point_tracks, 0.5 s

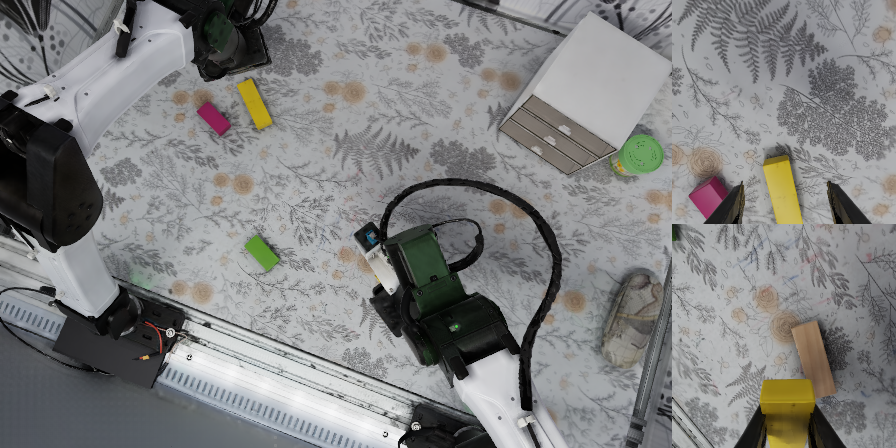R 88 93 675, -18 -6 98, 79 -60 11, 29. L -162 -276 737, -1 -17 99, 96 -26 -4, 59. Camera 768, 0 -15 -99
0: (422.5, 302.6, 0.557)
1: (381.1, 294.2, 0.672)
2: (405.8, 274.8, 0.678)
10: (221.8, 42.7, 0.618)
11: (262.0, 53.0, 0.735)
12: (216.9, 66.2, 0.738)

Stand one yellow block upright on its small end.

0: (462.0, 256.9, 0.540)
1: (382.2, 226.5, 0.612)
2: (398.2, 206.3, 0.617)
10: (221.7, 33.7, 0.647)
11: (264.7, 73.9, 0.764)
12: (224.1, 93.4, 0.758)
